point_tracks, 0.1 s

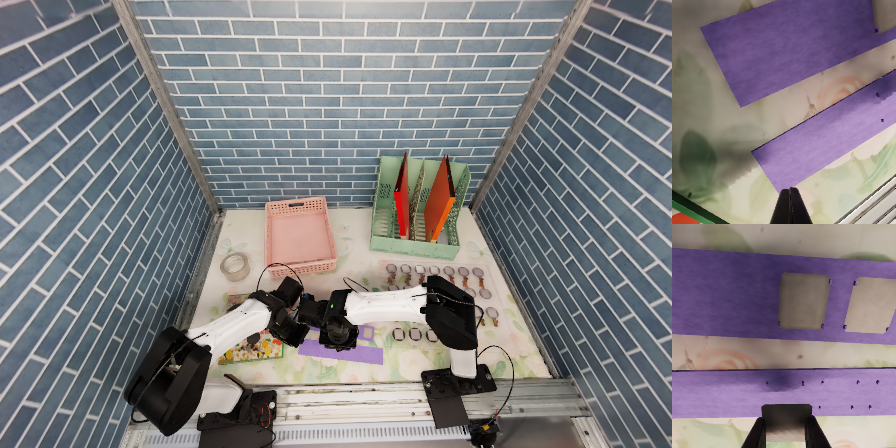R 7 359 814, 0 67 74, 99 8 -7, 23. L -107 349 819, 31 66 68, 82 17 -54, 0. Camera 891, 1 -66 -75
0: (338.5, 328.9, 0.724)
1: (331.1, 343.4, 0.815)
2: (345.5, 345.0, 0.812)
10: (282.6, 323.7, 0.737)
11: (302.8, 341.6, 0.813)
12: (297.8, 338.9, 0.824)

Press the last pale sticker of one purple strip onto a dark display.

0: (340.7, 316.5, 0.742)
1: (334.0, 332.2, 0.833)
2: (346.6, 333.4, 0.830)
10: (278.3, 315.2, 0.737)
11: (301.2, 338.2, 0.803)
12: (287.2, 328.2, 0.836)
